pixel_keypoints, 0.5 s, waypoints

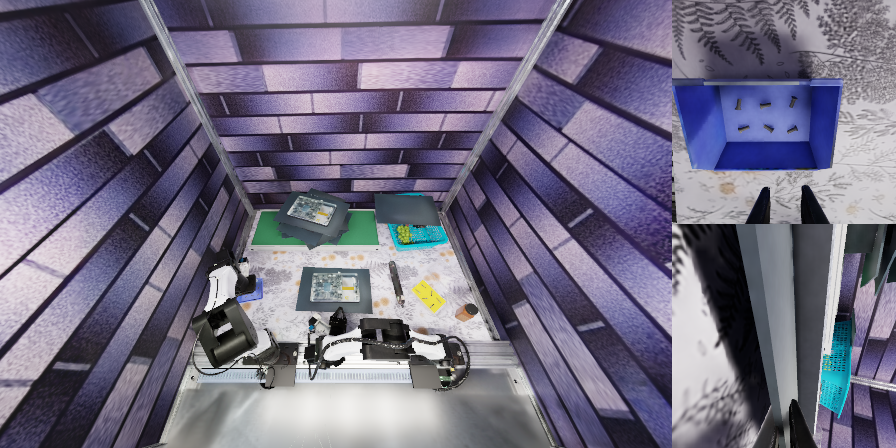R 18 363 849, 16 -51 85, 5 -85 -52, 8. L -363 279 848, 0 54 84, 98 -16 11, 21. Camera 920, -2 -63 -78

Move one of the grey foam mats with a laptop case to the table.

R501669502505630501506627510 L403586501418598500411600502
